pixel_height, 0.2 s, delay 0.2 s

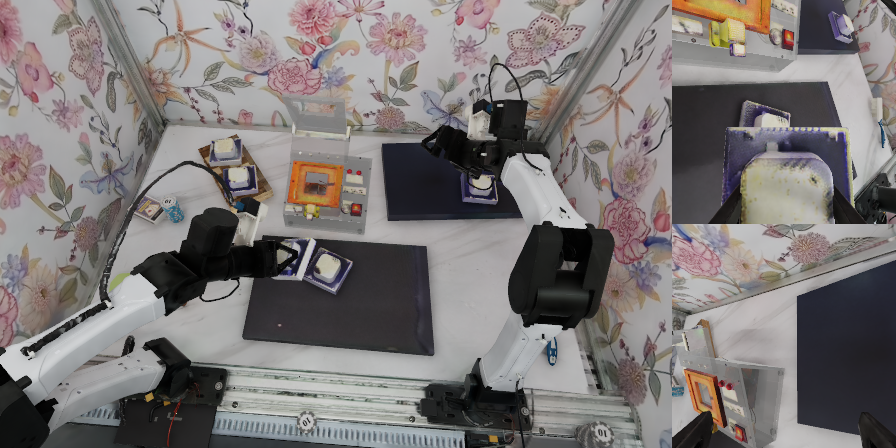R 239 655 626, -45 62 65, 82 58 1, 93. L -102 697 385, 68 58 45, 73 -61 -32, 51. Camera 865, 0 83 55, 100 -1 0

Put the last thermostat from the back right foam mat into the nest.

R467163158490506469501 L283275134510502530485
